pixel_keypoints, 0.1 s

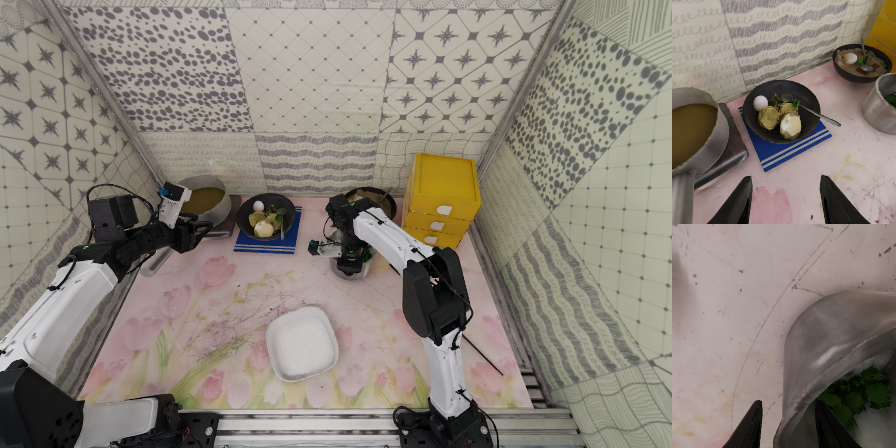R 40 123 821, -2 60 80, 16 -79 60, 39. L -338 -4 707, 44 -28 85, 86 38 -33, 50. Camera 800, 1 -63 -78

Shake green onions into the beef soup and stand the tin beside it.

R524526418514570440519536440 L318521500
